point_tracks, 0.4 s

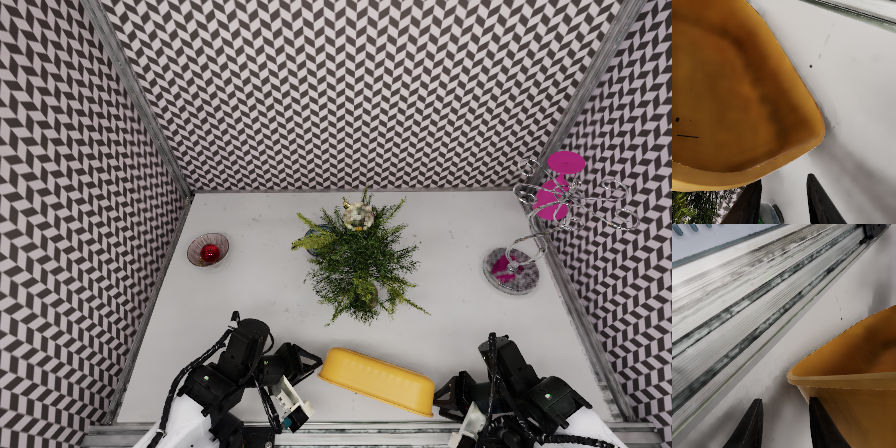R 221 386 748, -69 43 57, -64 -74 -20, 32. L -50 306 759, 77 17 61, -54 69 49, 32. Camera 881, -2 -62 -78
0: (493.7, 397.0, 0.679)
1: (447.0, 413.3, 0.754)
2: (433.0, 397.8, 0.743)
10: (262.7, 370.7, 0.686)
11: (306.8, 371.9, 0.772)
12: (319.0, 359.8, 0.747)

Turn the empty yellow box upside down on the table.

0: (483.2, 384.6, 0.692)
1: (435.8, 396.7, 0.769)
2: (425.0, 385.5, 0.757)
10: (269.9, 375.4, 0.703)
11: (310.8, 386.6, 0.779)
12: (322.6, 376.6, 0.762)
